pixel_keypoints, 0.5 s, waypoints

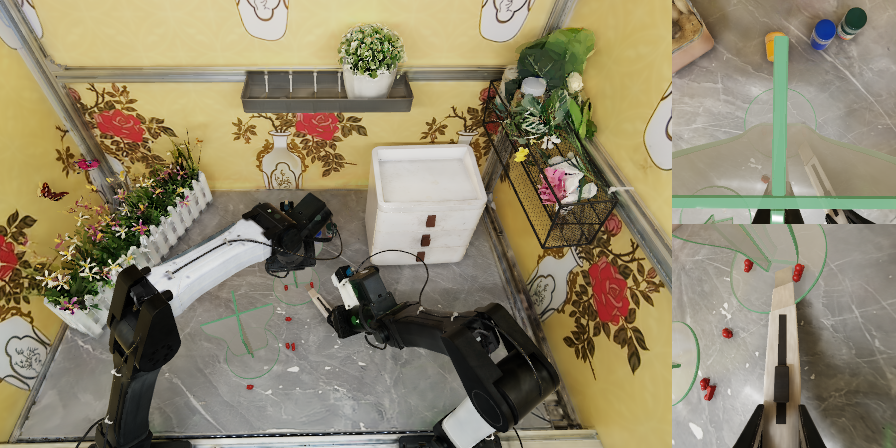R -1 223 919, -55 21 81, 81 -11 57, 25. L -99 84 891, -5 28 96, 99 -9 8, 5. Camera 894, 1 -64 -76

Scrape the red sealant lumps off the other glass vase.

R539639508506640518512637502 L454538500462554500454555500
